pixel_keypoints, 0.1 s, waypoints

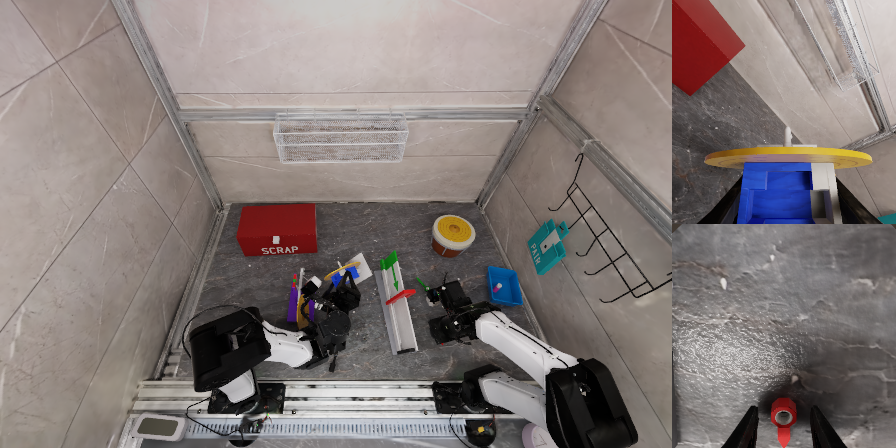R 322 337 863, -3 49 87, 97 -20 15, 39. L 18 163 806, 12 -73 68, 58 -51 -64, 56. Camera 901, 0 -64 -77

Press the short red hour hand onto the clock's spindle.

R618649504592665502612656504 L501642500509579516503586485
